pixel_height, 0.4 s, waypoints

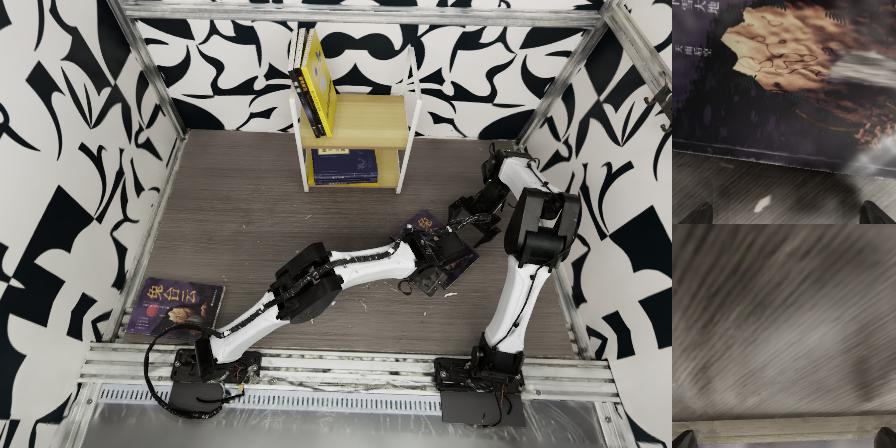R 378 878 487, -23 95 -23, 65 -3 -76, 90. L 232 882 366, 21 94 28, 74 3 -67, 76. Camera 904, 1 86 50, 100 -2 0

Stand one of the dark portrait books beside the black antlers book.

R462234011504500499501 L417276000501498499501
